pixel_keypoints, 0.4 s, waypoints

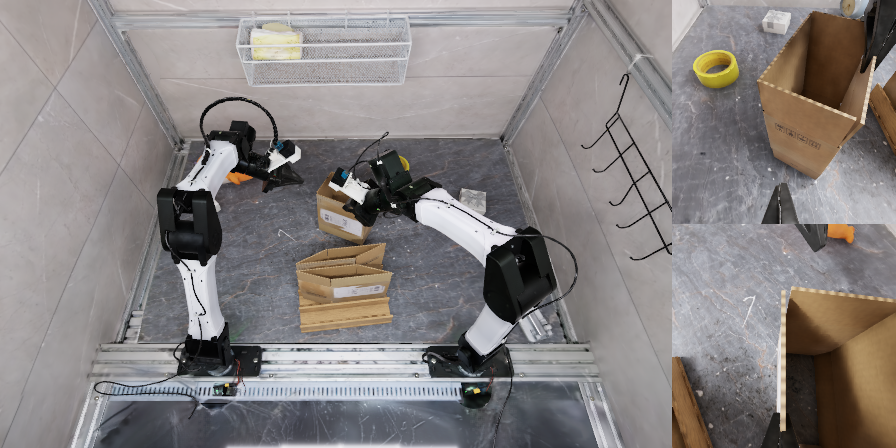R 30 -42 900, -62 11 78, 40 -81 43, 2. L -101 -117 947, 87 25 43, 1 85 -53, 0. Camera 922, -1 -51 -86

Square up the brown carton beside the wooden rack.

R544465499508486496514467505 L420414500463440500463431500
